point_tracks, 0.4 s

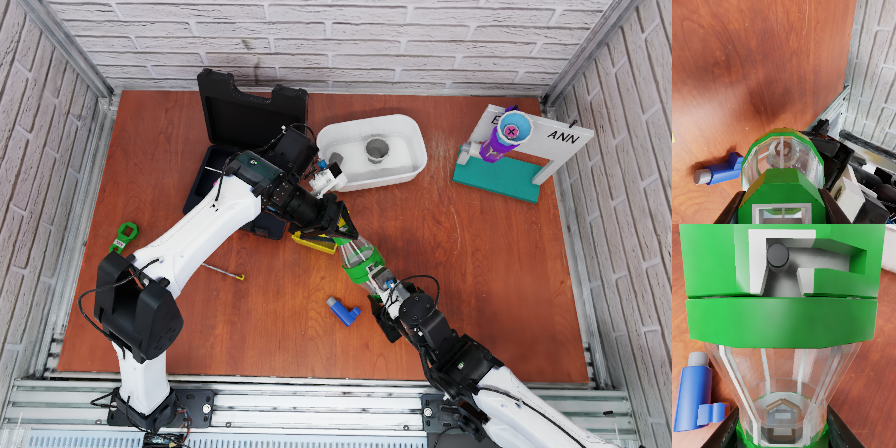R 93 138 832, -43 -37 82, 80 -59 15, 44. L 14 22 785, 70 48 53, 66 -15 -74, 44. Camera 911, 1 -34 -94
0: (417.6, 327.2, 0.733)
1: (369.9, 302.4, 0.827)
2: (394.7, 282.9, 0.836)
10: (295.9, 203.4, 0.722)
11: (355.0, 233.2, 0.762)
12: (332.5, 237.5, 0.809)

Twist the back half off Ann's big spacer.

0: (417.6, 327.1, 0.733)
1: (378.6, 295.6, 0.831)
2: (386.3, 289.4, 0.833)
10: (288.3, 194.0, 0.715)
11: (340.3, 226.1, 0.771)
12: (333.3, 227.6, 0.786)
